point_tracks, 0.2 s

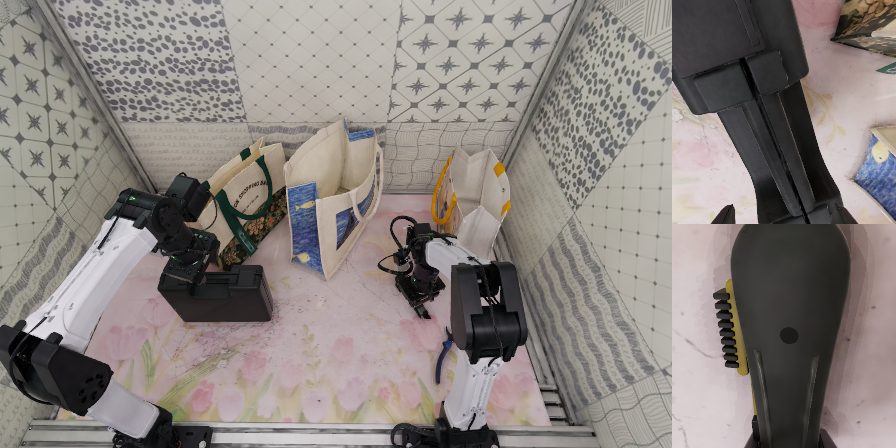R 215 207 949, 1 65 76, 91 -32 26, 26. L -281 99 770, 5 49 87, 30 -84 46, 49. Camera 885, -1 -63 -77
0: (424.5, 277.1, 0.858)
1: (409.2, 304.5, 0.943)
2: (423.8, 298.1, 0.955)
10: (182.9, 245.1, 0.665)
11: (213.7, 255.4, 0.785)
12: (199.0, 284.0, 0.754)

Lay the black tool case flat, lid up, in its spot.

0: (424.5, 277.1, 0.858)
1: (413.3, 302.7, 0.946)
2: (419.7, 299.9, 0.951)
10: (184.3, 242.0, 0.670)
11: (207.8, 251.2, 0.792)
12: (202.5, 281.1, 0.759)
